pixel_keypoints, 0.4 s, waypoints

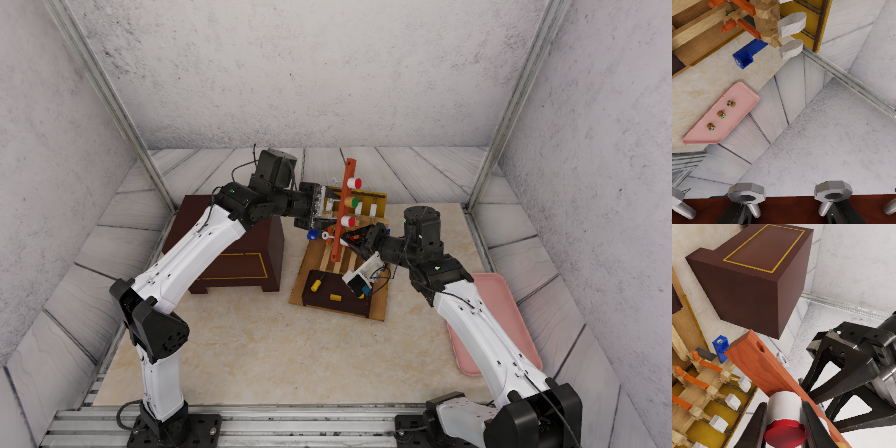R 30 37 719, -80 -16 58, -38 -60 -70, 25. L -1 -34 740, 78 8 61, 15 -99 -7, 48. Camera 881, -1 -67 -74

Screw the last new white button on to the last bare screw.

R558540507514533500509515514 L455470502500470504499485500
